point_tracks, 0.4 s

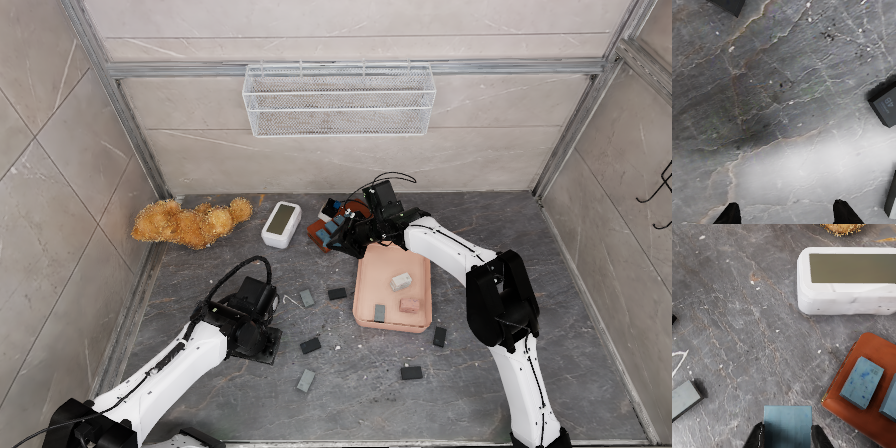R -7 43 971, -74 23 64, 30 -73 61, 23. L -158 264 840, 7 43 90, 97 16 -16, 45. Camera 885, -1 -65 -76
0: (372.0, 231.0, 0.895)
1: (330.7, 248.2, 0.958)
2: (336.0, 234.9, 0.984)
10: (246.6, 337.6, 0.733)
11: (276.5, 350.5, 0.835)
12: (248.1, 344.2, 0.845)

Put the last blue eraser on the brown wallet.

0: (380.2, 219.3, 0.922)
1: (342.9, 230.2, 1.002)
2: (348.5, 222.3, 1.019)
10: (258.7, 344.4, 0.731)
11: (286.1, 359.8, 0.831)
12: (258.1, 352.2, 0.842)
